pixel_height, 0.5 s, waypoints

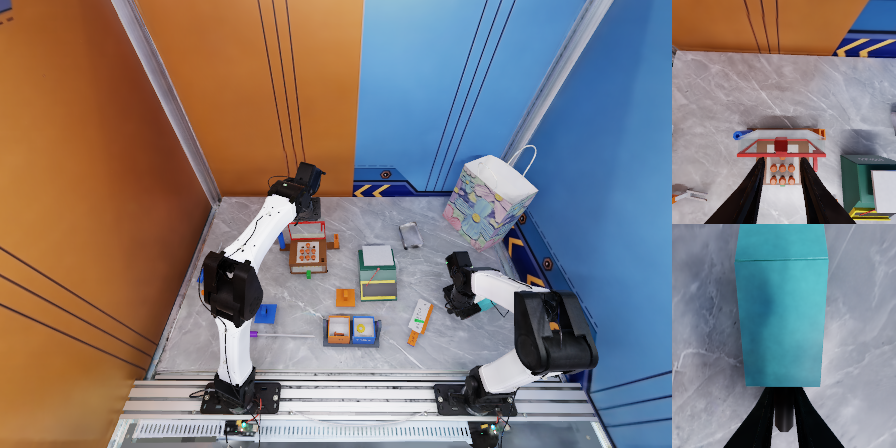R 388 864 375, 23 97 10, 34 2 -94, 17. L -99 660 602, -3 83 55, 100 0 4, 36. Camera 879, 0 76 64, 100 0 0

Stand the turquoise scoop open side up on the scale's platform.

R454298073509496512483 L329210250487508447491
